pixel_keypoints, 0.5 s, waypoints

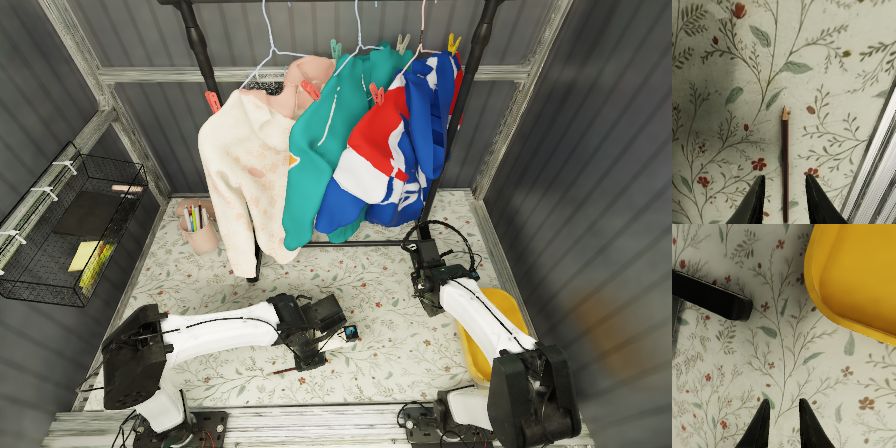R 249 188 866, 24 30 92, 36 86 -37, 21. L -52 319 803, 15 60 79, 22 76 -62, 27. Camera 889, -1 -64 -77

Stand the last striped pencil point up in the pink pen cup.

R596599500590594502599620498 L471686560482724550478692554
